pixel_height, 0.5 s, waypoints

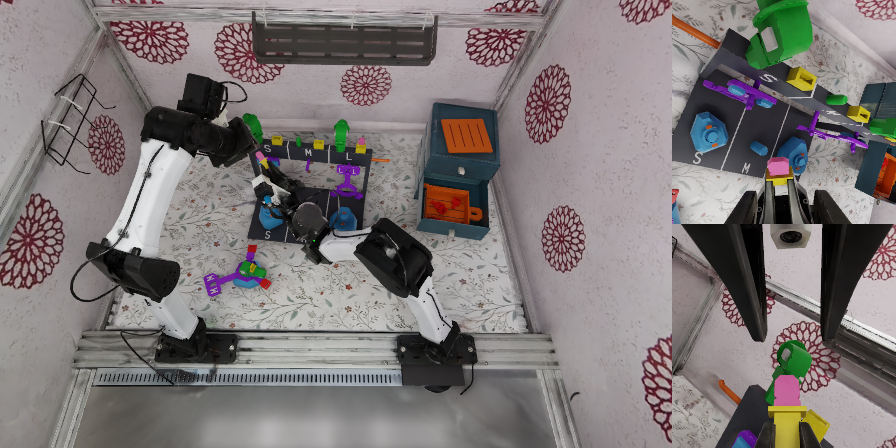R -155 703 538, -50 -31 81, 81 -48 32, 14. L -191 640 543, 34 80 49, 83 -50 25, 37. Camera 972, 1 88 48, 100 -2 0

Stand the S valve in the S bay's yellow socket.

R268168268500500500486 L249153324496499501499
